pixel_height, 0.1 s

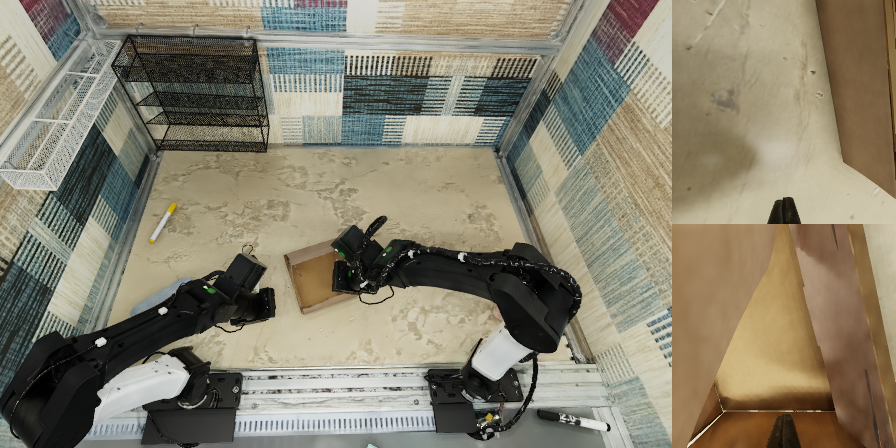R 34 818 387, -36 90 23, 93 36 4, 0. L -134 837 328, 35 89 27, 92 -38 6, 0. Camera 882, 2 82 57, 100 -3 0

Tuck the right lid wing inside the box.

R353287077497495497500 L278304076498508457500
